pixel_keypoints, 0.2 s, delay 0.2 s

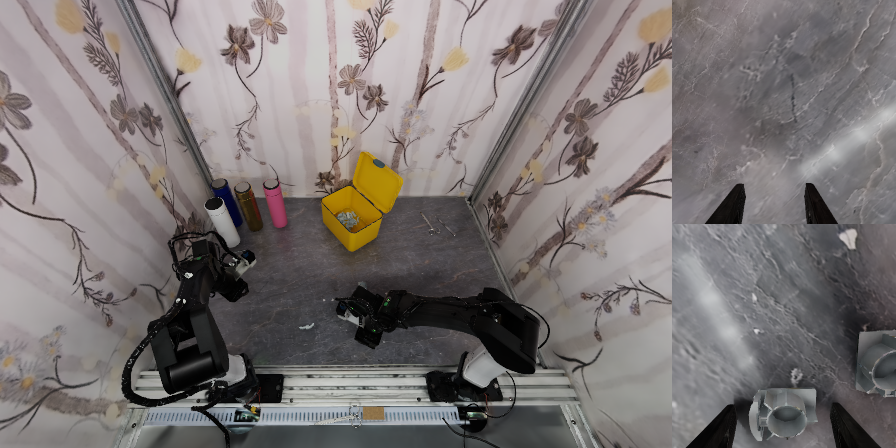R 92 338 861, -20 56 81, 40 -71 59, 65. L -309 208 884, 19 37 91, 82 45 -36, 41. Camera 897, 1 -63 -77

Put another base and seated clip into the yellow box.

R541645499524677503532643496 L384586500413604498398587502
